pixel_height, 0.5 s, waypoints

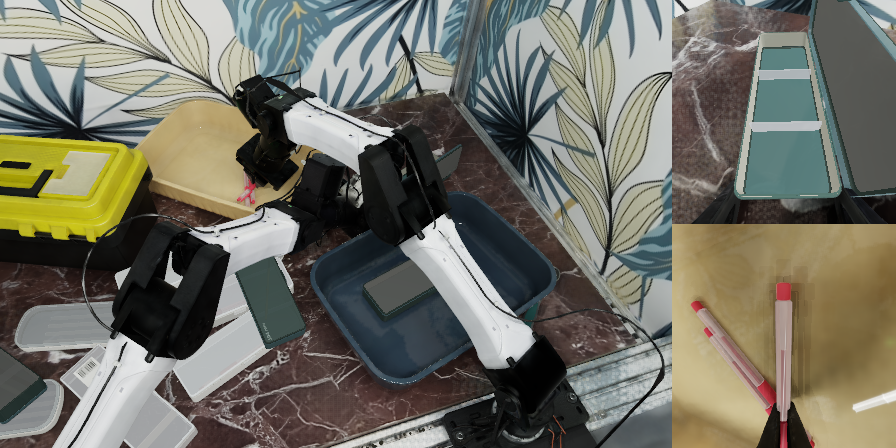R -150 679 670, -35 90 25, 76 43 -49, 6. L 77 691 612, 66 52 55, 65 -1 -76, 67. Camera 704, 0 77 64, 100 -1 0

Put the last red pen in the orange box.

R258180029501500501516 L374208013500500500496
